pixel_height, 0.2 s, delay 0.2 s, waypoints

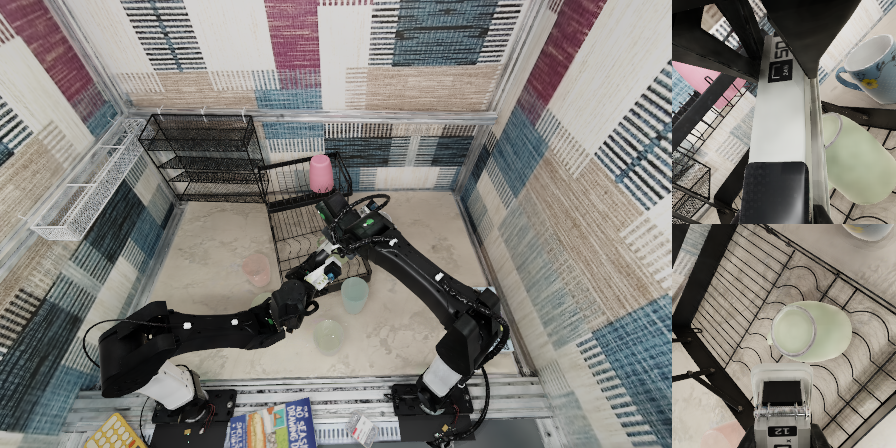R 6 639 470, -12 79 60, 71 49 -50, 24. L -56 681 423, 30 12 95, 68 66 -30, 30. Camera 882, -1 78 63, 100 1 0

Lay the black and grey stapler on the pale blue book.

R340236241500499499476 L318259202501502499470
